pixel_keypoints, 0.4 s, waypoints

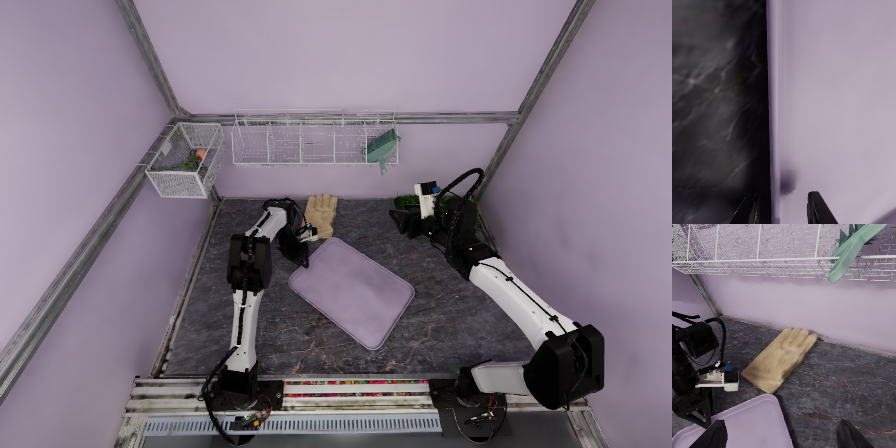R 185 -37 793, -59 -43 69, 81 -25 53, 61. L -121 145 1004, 36 77 52, 71 14 -69, 26. Camera 888, 0 -64 -77

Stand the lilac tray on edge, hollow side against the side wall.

R598508500555485503572476497 L452525503470564507463559499
